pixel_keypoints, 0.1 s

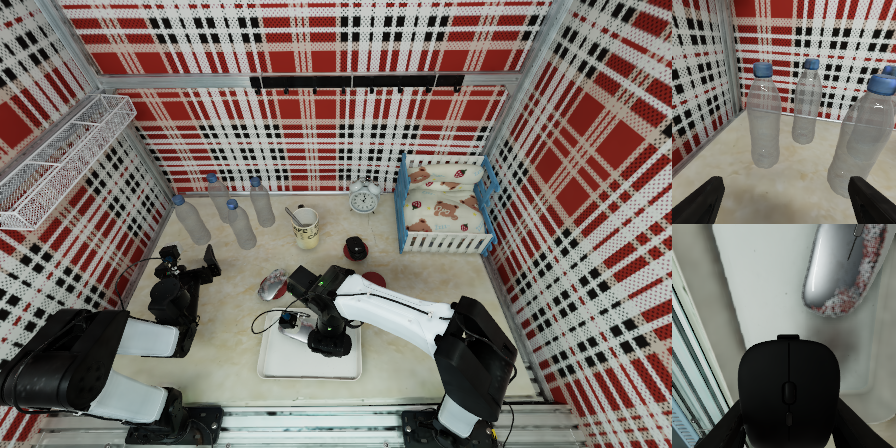R -15 282 681, -5 70 71, 15 -70 70, 53. L -390 78 767, -22 -73 65, 97 -20 11, 86. Camera 796, 0 -64 -77

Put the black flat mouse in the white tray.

R495657533490697551491678508 L352601500
